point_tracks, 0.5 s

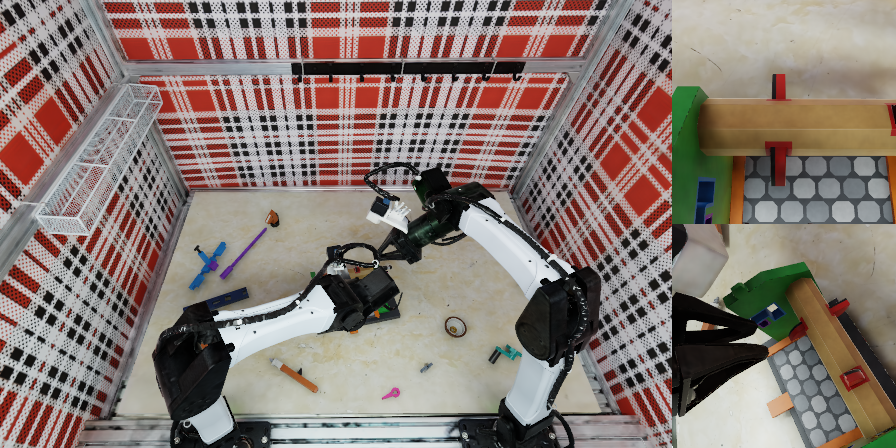R 100 70 791, -74 50 45, 22 -46 86, 0. L 2 157 824, -13 -5 99, 98 -18 12, 20. Camera 886, 0 -64 -77
0: (426.0, 229.0, 0.737)
1: (380.0, 257.7, 0.782)
2: (380.9, 253.0, 0.800)
10: (345.0, 305.1, 0.705)
11: (345.4, 289.2, 0.826)
12: (328.6, 292.6, 0.821)

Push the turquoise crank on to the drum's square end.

0: (430.3, 231.7, 0.735)
1: (384.8, 267.0, 0.768)
2: (387.7, 251.9, 0.819)
10: (344.9, 305.5, 0.704)
11: (345.1, 289.6, 0.825)
12: (328.1, 293.0, 0.820)
